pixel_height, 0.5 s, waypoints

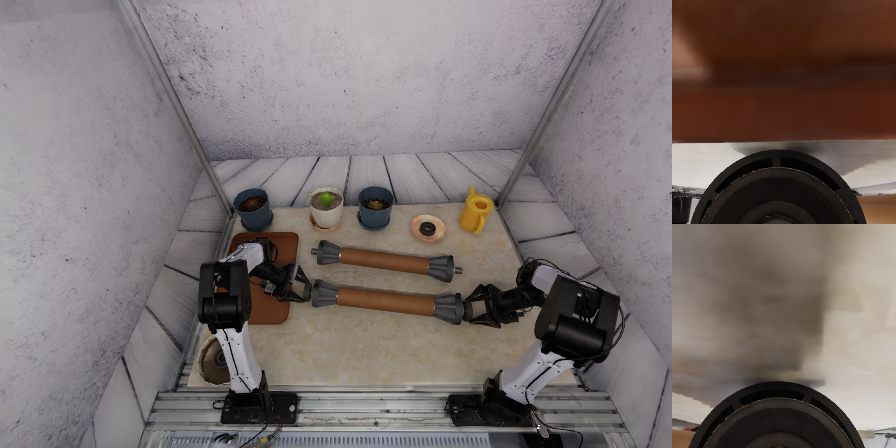R 374 872 374, -66 75 9, -13 0 -99, 63. L -154 871 454, 69 72 -11, 14 1 99, 63. Camera 924, -4 76 65, 100 5 0

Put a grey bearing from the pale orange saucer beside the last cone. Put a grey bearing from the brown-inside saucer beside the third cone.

R468310053501500500498 L307291055500500499497
